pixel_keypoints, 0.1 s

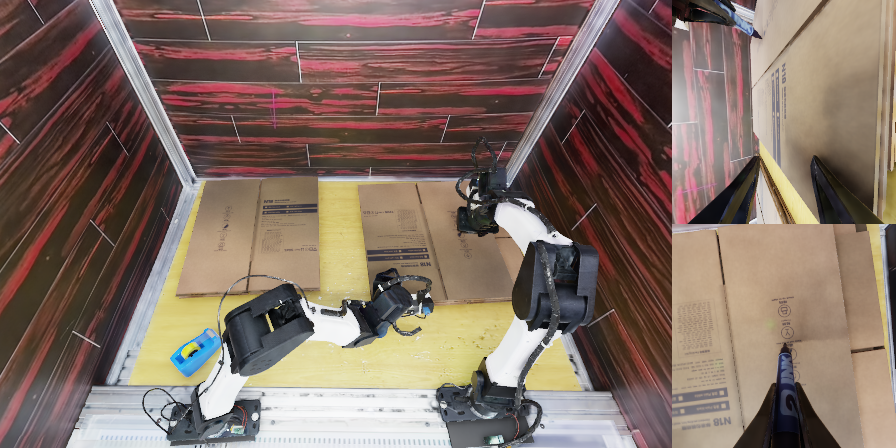R 375 7 946, 4 21 98, 100 7 -6, 18. L 152 152 892, 35 -41 84, 0 90 43, 53. Camera 874, -1 -61 -79

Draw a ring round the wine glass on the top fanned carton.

R652490508632505506640506507 L545629507553608510556571509
